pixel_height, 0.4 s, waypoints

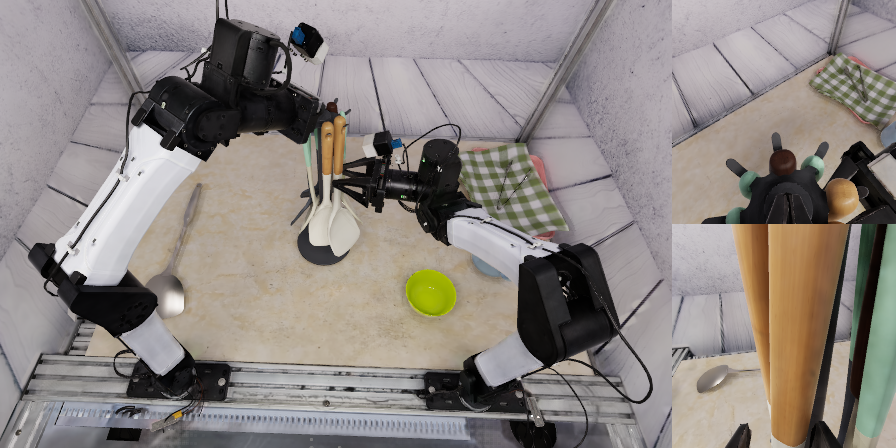R 20 541 472, -98 3 21, 21 3 98, 31. L -24 396 495, 56 50 66, 76 -1 -65, 0. Camera 825, 1 83 56, 100 -2 0

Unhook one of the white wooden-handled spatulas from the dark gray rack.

R341178276497501500486 L321116407497500503500
